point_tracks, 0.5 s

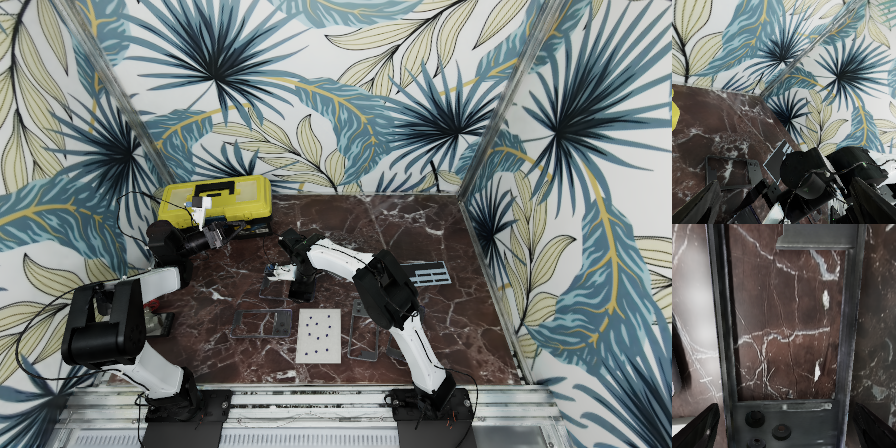R -113 200 938, -23 58 78, 9 -79 61, 92. L -262 3 815, 88 -38 29, 31 -1 -95, 93. Camera 878, 0 -62 -78
0: (306.2, 269.7, 0.844)
1: (297.4, 303.8, 0.904)
2: (303.3, 271.2, 0.973)
10: (196.8, 242.8, 0.780)
11: (240.9, 225.1, 0.761)
12: (240.8, 225.4, 0.868)

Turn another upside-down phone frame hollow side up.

0: (309.5, 256.9, 0.795)
1: (296.2, 290.1, 0.863)
2: (303.9, 255.7, 0.924)
10: (202.1, 241.7, 0.759)
11: (248.4, 223.9, 0.743)
12: (250.7, 237.4, 0.846)
